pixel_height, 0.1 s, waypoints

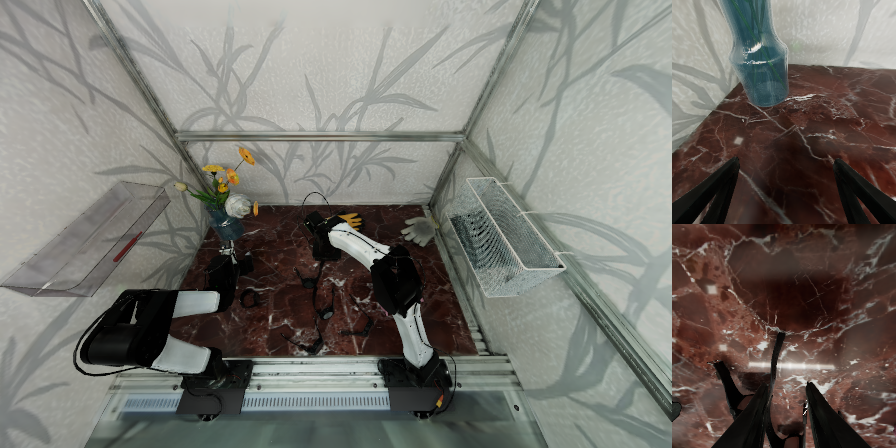R -40 712 420, -8 98 18, 100 9 0, 38. L -404 720 426, -26 43 86, 96 8 26, 92. Camera 800, 0 77 64, 100 0 0

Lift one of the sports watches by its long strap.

R323263087491505495499
